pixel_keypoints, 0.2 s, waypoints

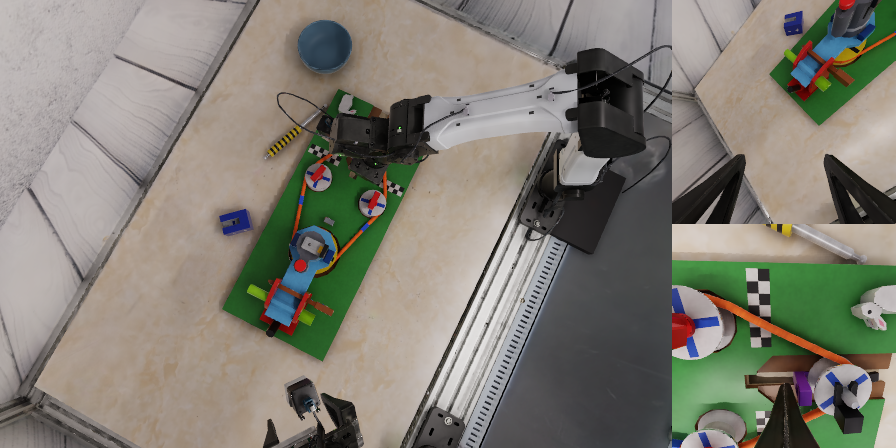R 56 -134 825, -20 -2 98, 46 -89 7, 0. L -53 283 598, -42 -26 87, 89 -30 34, 79. Camera 845, 0 -13 -99

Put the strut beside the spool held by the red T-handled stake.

R537360449518395455520381457 L495874500488762498430831501
